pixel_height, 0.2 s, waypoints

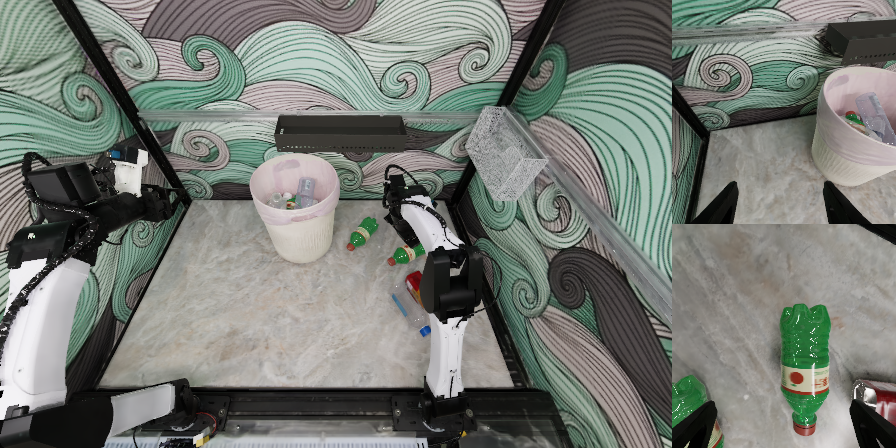R 235 674 531, 34 90 26, 52 6 -85, 94. L -385 406 442, 19 40 90, 98 -1 -20, 64. Camera 801, 0 76 65, 100 0 0

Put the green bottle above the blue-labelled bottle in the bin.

R410237123493502496500 L167191395500500500501
